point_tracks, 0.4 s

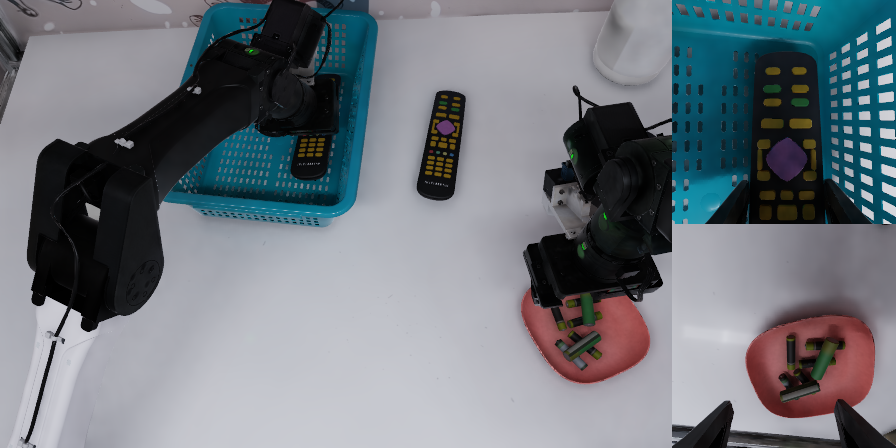R 268 76 667, 3 48 88, 99 -15 5, 72. L -30 -153 855, 25 3 97, 97 -1 -25, 49. Camera 724, -3 -47 -88
0: (612.0, 243.2, 0.561)
1: (532.6, 297.0, 0.665)
2: (610.8, 284.5, 0.669)
10: (287.9, 100.0, 0.739)
11: (338.3, 117.9, 0.846)
12: (292.8, 120.5, 0.864)

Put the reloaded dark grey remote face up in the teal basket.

0: (611.8, 243.3, 0.562)
1: (532.2, 297.0, 0.665)
2: (610.9, 284.5, 0.669)
10: (288.3, 103.4, 0.744)
11: (324.2, 122.0, 0.857)
12: (306.5, 123.0, 0.864)
